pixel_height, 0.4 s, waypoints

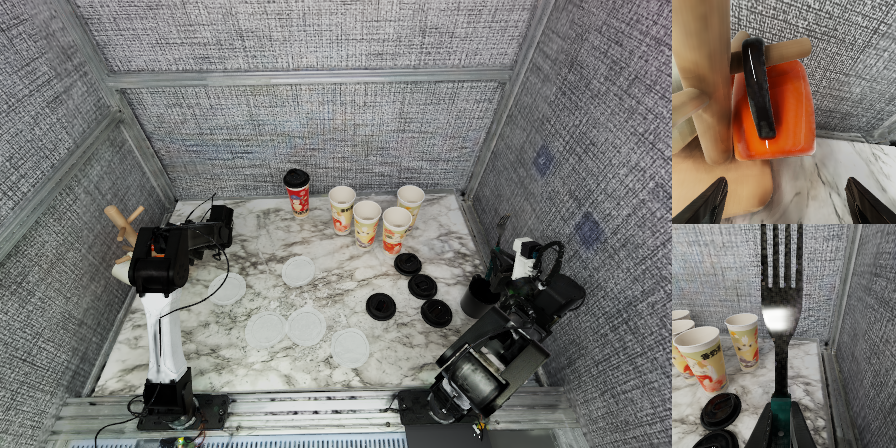R 392 651 471, -16 7 98, 99 2 16, 12. L -523 793 623, -94 30 14, 5 -27 96, 85. Camera 874, -1 75 66, 100 2 0

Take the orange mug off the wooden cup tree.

R493267181500500500494 L170245079499492501501
